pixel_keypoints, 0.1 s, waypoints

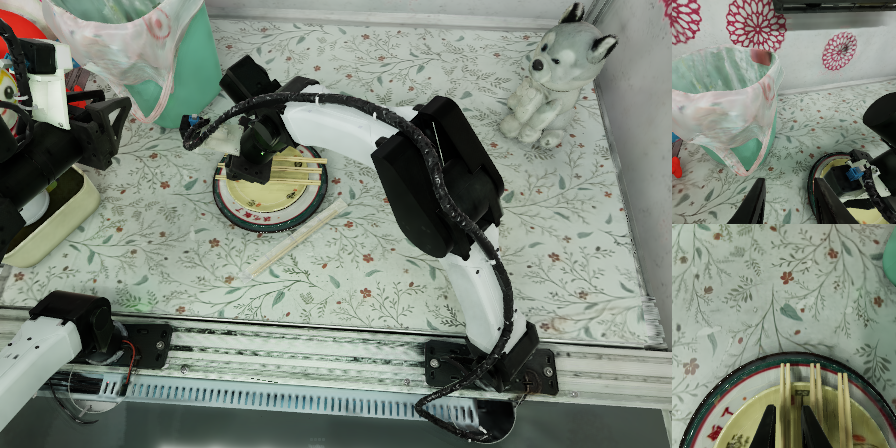R -179 -96 757, -57 29 77, 7 -91 40, 17. L -300 -160 568, 31 -69 66, 95 29 -15, 36. Camera 717, -1 -43 -90

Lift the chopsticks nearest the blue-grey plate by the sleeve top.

R427357444392418450397390450 L206404498294329492255311494
